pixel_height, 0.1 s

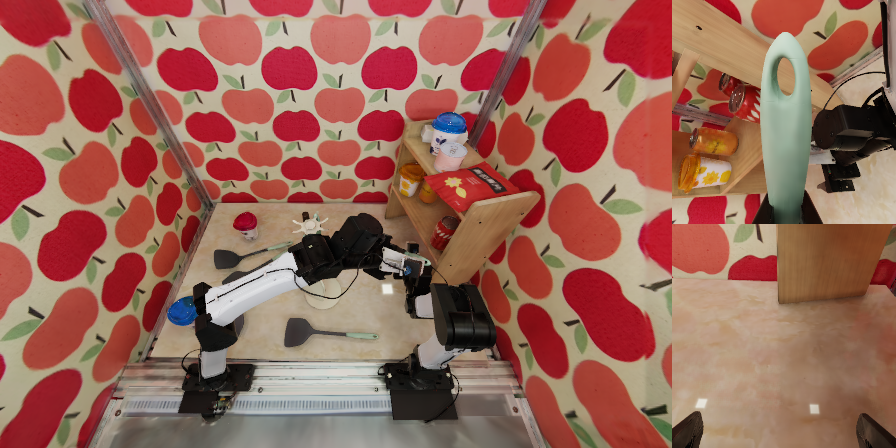R 257 805 510, -3 32 95, 100 2 3, 91. L 164 526 342, 82 46 33, -14 73 -67, 15. Camera 903, 0 77 64, 100 0 0

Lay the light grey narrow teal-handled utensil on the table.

R403257098500500500501 L391249378530510521485
